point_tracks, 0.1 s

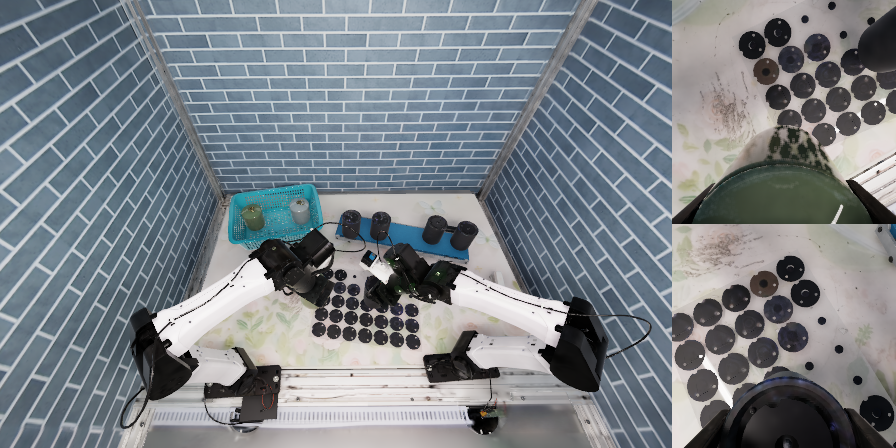R 119 184 808, -46 26 85, 58 -64 51, 69. L -64 172 738, 16 40 90, 85 41 -33, 78. Camera 883, -1 -63 -78
0: (403.7, 283.0, 0.707)
1: (368.5, 297.9, 0.785)
2: (383.7, 275.1, 0.831)
10: (299.8, 278.0, 0.630)
11: (327.6, 296.6, 0.722)
12: (297.8, 279.1, 0.755)

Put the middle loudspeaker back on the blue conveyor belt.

0: (414.1, 266.1, 0.710)
1: (378.6, 282.5, 0.788)
2: (389.5, 262.5, 0.829)
10: (299.7, 278.0, 0.630)
11: (325.8, 295.6, 0.724)
12: (299.5, 280.1, 0.753)
